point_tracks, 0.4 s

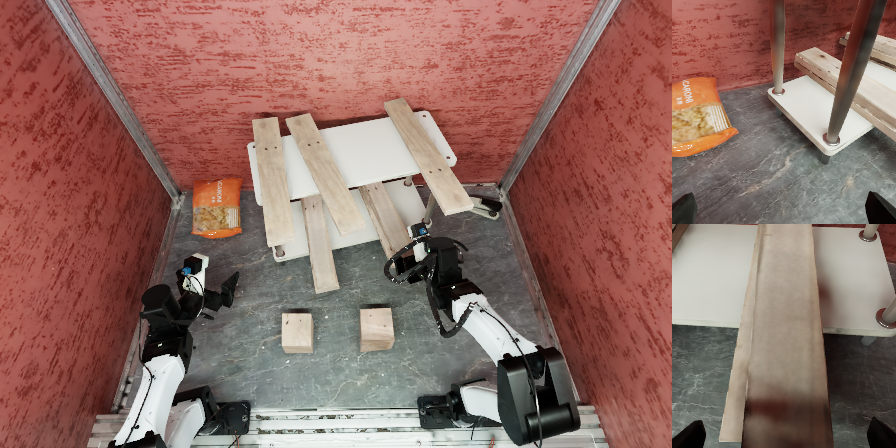R 204 82 977, -24 -29 93, 95 -27 16, 91. L -295 119 907, 35 -60 72, 94 28 -22, 93. Camera 1005, -2 -56 -83
0: (432.8, 272.7, 0.866)
1: (392.2, 260.1, 0.968)
2: (429.8, 248.4, 0.986)
10: (188.3, 307.8, 0.821)
11: (238.6, 278.1, 0.895)
12: (199.7, 264.4, 0.920)

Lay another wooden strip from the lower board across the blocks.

0: (429.8, 264.3, 0.873)
1: (389.0, 251.2, 0.972)
2: (426.8, 239.3, 0.991)
10: (188.3, 307.7, 0.821)
11: (238.5, 278.0, 0.895)
12: (199.8, 264.3, 0.920)
